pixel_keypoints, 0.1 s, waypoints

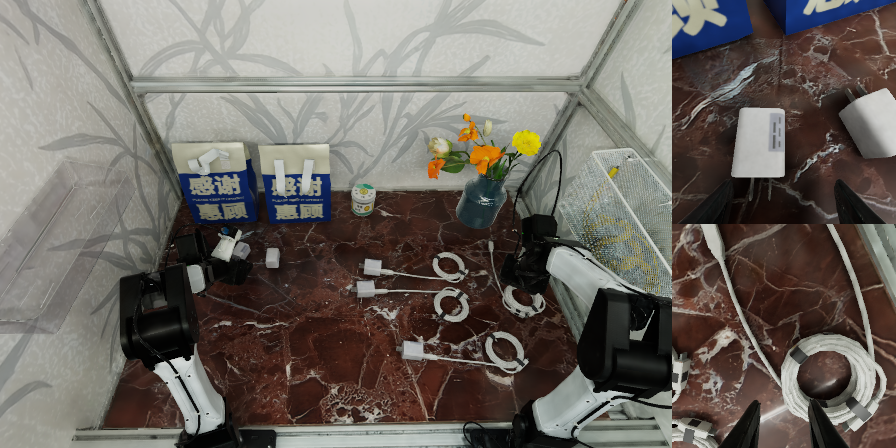R 458 150 924, 14 39 91, 88 36 -29, 35. L -275 109 1007, 30 -7 95, 93 25 -27, 72. Camera 875, 1 -63 -77

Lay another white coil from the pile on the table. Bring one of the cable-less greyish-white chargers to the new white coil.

R694567501666578502691593499 L373560494416553495385536494
